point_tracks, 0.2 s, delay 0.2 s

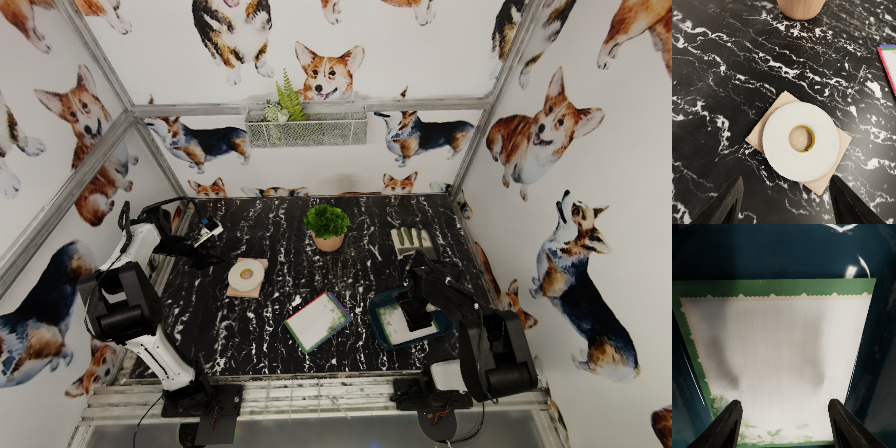R 225 288 863, 3 65 76, 26 73 -64, 64. L -371 93 889, 61 25 75, 52 58 -62, 63. Camera 884, -1 -64 -77
0: (416.9, 300.8, 0.772)
1: (403.9, 305.7, 0.889)
2: (415.7, 331.7, 0.836)
10: (178.7, 246.1, 0.799)
11: (221.6, 262.4, 0.863)
12: (214.7, 245.2, 0.915)

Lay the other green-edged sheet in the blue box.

0: (395.4, 286.8, 0.717)
1: (382.9, 291.7, 0.839)
2: (397.3, 321.2, 0.782)
10: (178.7, 246.1, 0.799)
11: (221.6, 262.5, 0.862)
12: (214.6, 245.2, 0.915)
